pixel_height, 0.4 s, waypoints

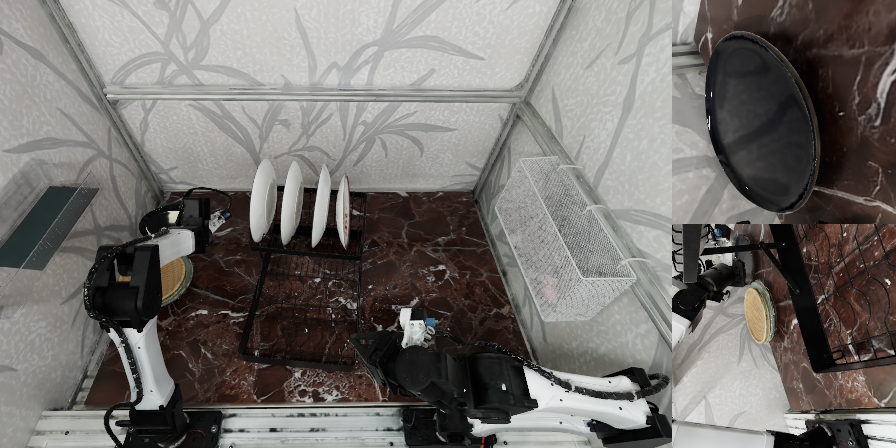R 51 633 219, -68 49 55, 37 87 -32, 28. L -433 810 619, -50 65 57, 46 76 -46, 27. Camera 887, 1 78 63, 100 -1 0

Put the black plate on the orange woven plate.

R359344254500500500501 L191238023499496504501
